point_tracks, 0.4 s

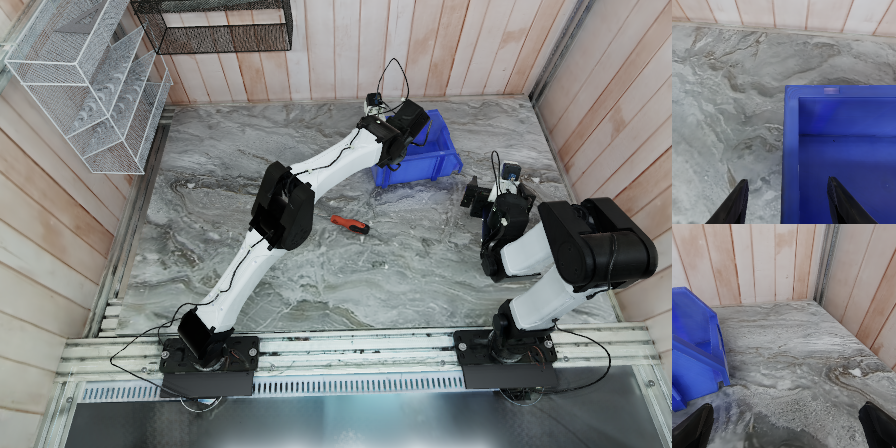R 375 -93 904, 27 -71 65, 96 19 -19, 96. L 85 -204 973, -16 -28 95, 98 -16 12, 55. Camera 842, -2 -51 -86
0: (497.0, 220.7, 0.827)
1: (471.3, 180.1, 0.915)
2: (523.1, 188.6, 0.893)
10: (382.9, 147.0, 0.859)
11: (384.4, 140.8, 0.977)
12: (355.2, 144.8, 0.968)

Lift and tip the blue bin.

0: (497.0, 220.6, 0.827)
1: (471.3, 180.0, 0.915)
2: (523.1, 188.6, 0.893)
10: (383.4, 146.5, 0.861)
11: (385.6, 141.0, 0.979)
12: (358.1, 144.5, 0.972)
